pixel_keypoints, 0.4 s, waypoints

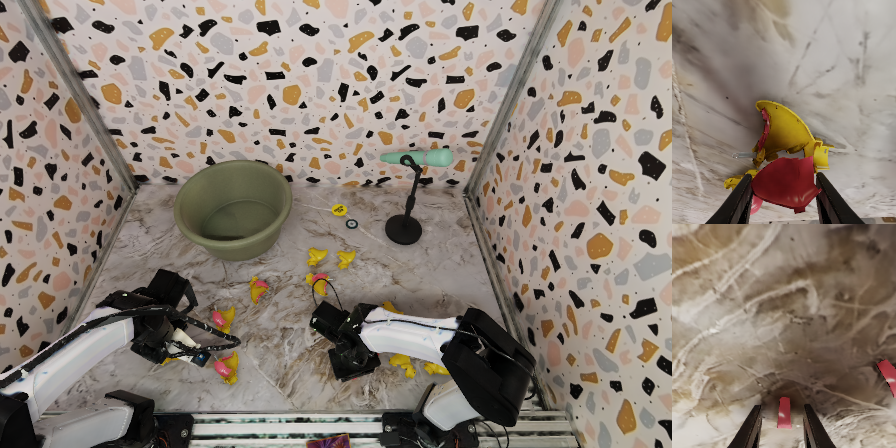R 38 348 840, -2 66 75, 95 -21 21, 29. L -392 278 828, -20 51 84, -40 74 -55, 44. Camera 876, 3 -65 -76

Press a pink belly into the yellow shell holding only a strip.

R519690500507723501525716499 L322655510331681524337669495
